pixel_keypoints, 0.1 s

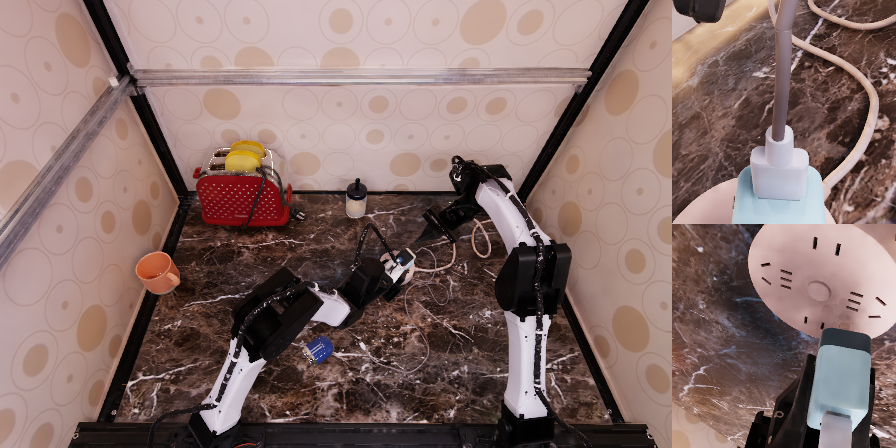R 214 40 920, -62 55 57, 60 79 -11, 0. L 173 118 959, 68 -30 67, 62 72 -31, 27. Camera 885, 1 -64 -77

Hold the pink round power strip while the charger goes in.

L538592500568569505562560496
